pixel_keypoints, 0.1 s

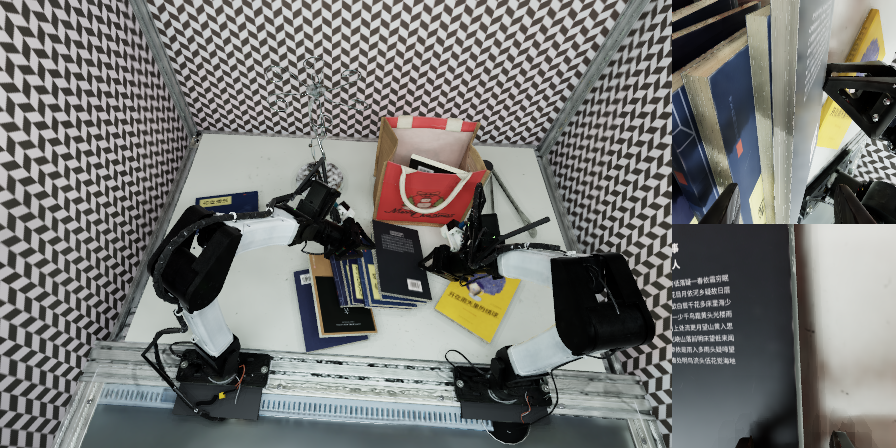R 234 109 938, -58 18 80, 79 37 49, 32. L 70 62 889, 78 35 52, 62 -49 -61, 40. Camera 867, 0 -55 -83

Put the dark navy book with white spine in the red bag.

R629553501582551501598562505 L490513500536530502522545497
